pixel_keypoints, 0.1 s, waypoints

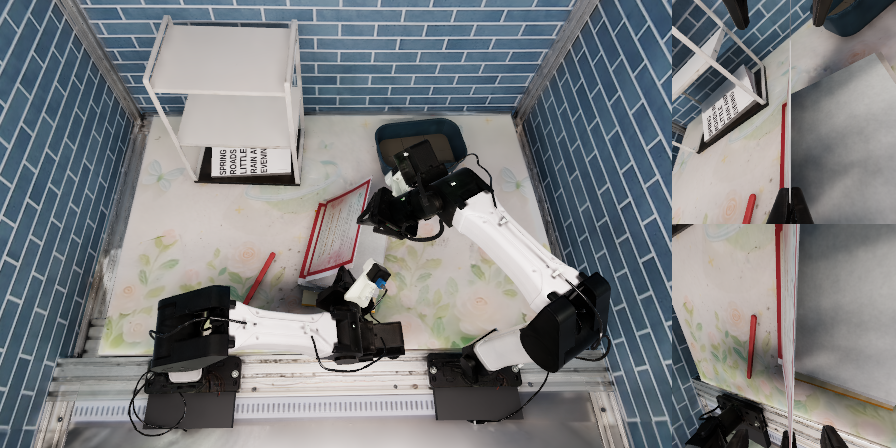R 71 0 846, -58 26 77, 79 42 45, 40. L 15 102 858, -4 -68 73, 78 43 45, 2. Camera 963, 2 -46 -89

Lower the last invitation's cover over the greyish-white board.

R577476498523492498547512500 L512644501510574499504570502
